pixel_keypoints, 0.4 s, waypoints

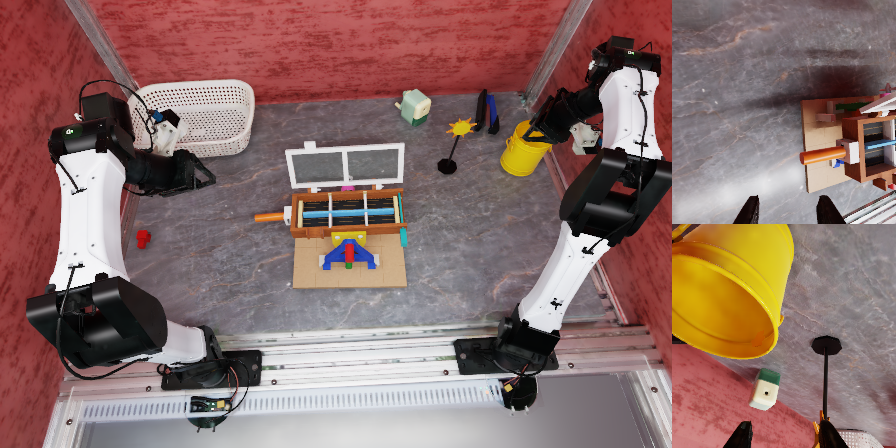R 442 -212 853, -26 14 95, -52 82 -26, 35. L -257 -82 728, 44 6 90, 89 -15 -43, 33. Camera 831, -2 -49 -87

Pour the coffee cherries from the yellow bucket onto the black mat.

R751342543708363537696383534 L313419500379431498357440502
